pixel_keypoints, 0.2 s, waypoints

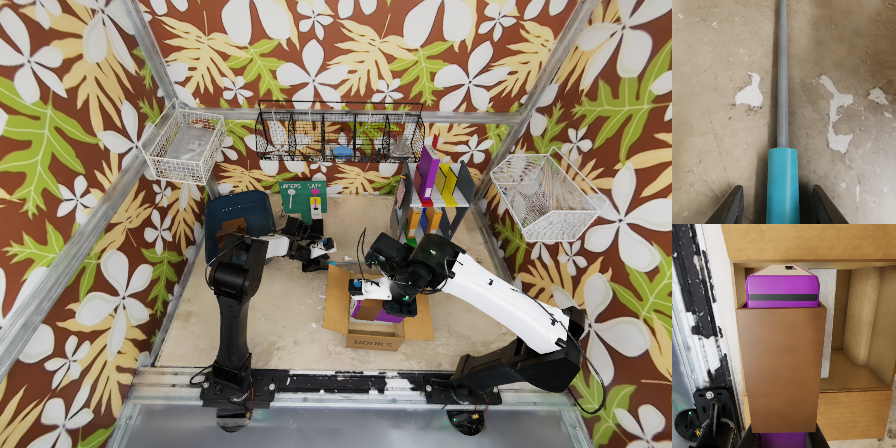R 134 198 674, -11 58 81, 9 -80 59, 22. L -34 142 1003, 74 37 56, 9 78 -63, 40. Camera 880, 1 -63 -77

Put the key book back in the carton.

R563591533552628534552616515 L464543500491566504490549497
